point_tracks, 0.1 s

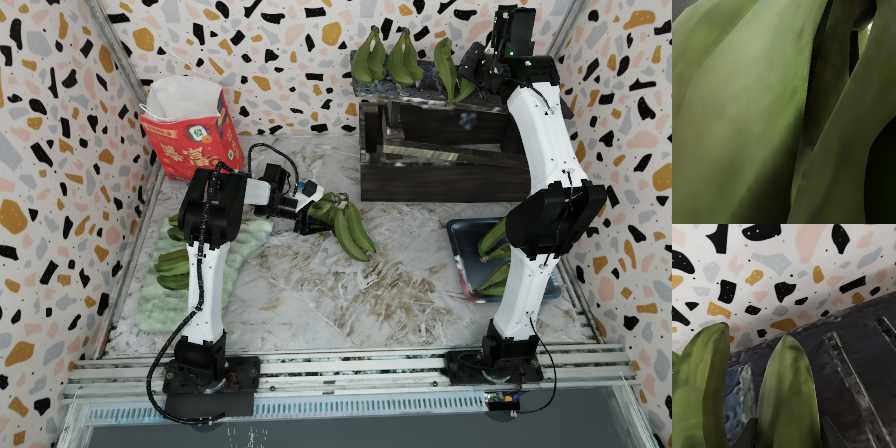R 306 -354 821, 0 -45 89, 89 41 21, 35. L -16 -15 980, 97 23 11, -12 78 -61, 60. Camera 851, 0 -56 -83
0: (493.1, 70.0, 0.713)
1: (462.4, 60.2, 0.815)
2: (482.0, 72.4, 0.826)
10: (286.3, 208.0, 0.967)
11: (328.1, 230.5, 0.955)
12: (332.1, 207.3, 1.004)

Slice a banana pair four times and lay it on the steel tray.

0: (492.2, 71.6, 0.717)
1: (462.8, 63.4, 0.820)
2: (480.3, 74.2, 0.830)
10: (286.3, 207.9, 0.967)
11: (328.3, 229.5, 0.957)
12: (331.9, 208.1, 1.002)
